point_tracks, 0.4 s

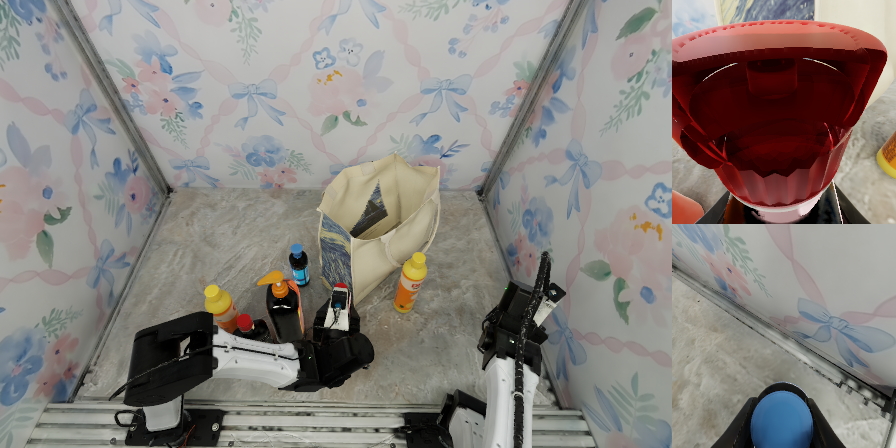R 424 216 740, 65 6 76, 56 64 -53, 32. L 10 198 799, 12 -55 83, 99 11 -6, 52. Camera 856, 0 -64 -77
0: (511.1, 329.8, 0.649)
1: (514.2, 310.8, 0.754)
2: (534.2, 329.3, 0.726)
10: (334.0, 347.9, 0.699)
11: (354.7, 307.3, 0.796)
12: (325.2, 303.6, 0.801)

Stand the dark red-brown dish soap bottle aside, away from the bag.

0: (510.4, 330.7, 0.644)
1: (510.0, 308.0, 0.754)
2: (537.6, 333.6, 0.716)
10: (334.1, 347.8, 0.699)
11: (344.1, 305.9, 0.798)
12: (335.9, 304.9, 0.799)
